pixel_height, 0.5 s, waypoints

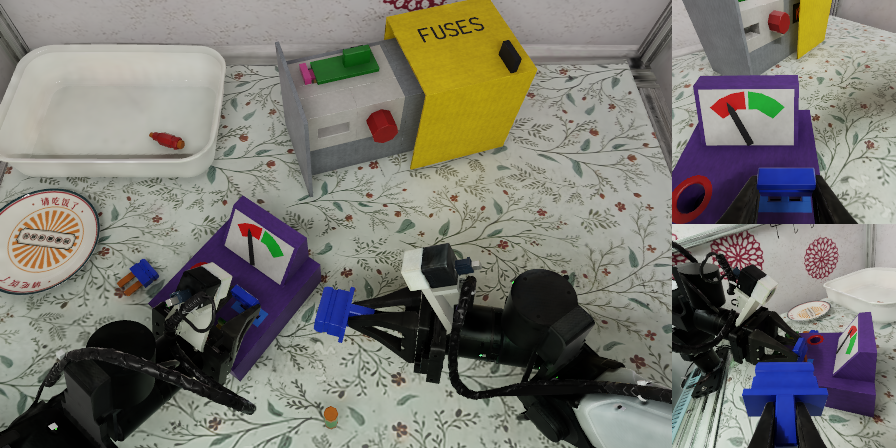R 31 545 189, -98 10 18, 20 28 94, 12. L -118 601 222, 55 38 75, 81 0 -59, 35. Camera 708, 0 87 49, 100 0 0

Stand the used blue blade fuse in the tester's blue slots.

R364316162500500500488 L239309095496500504465
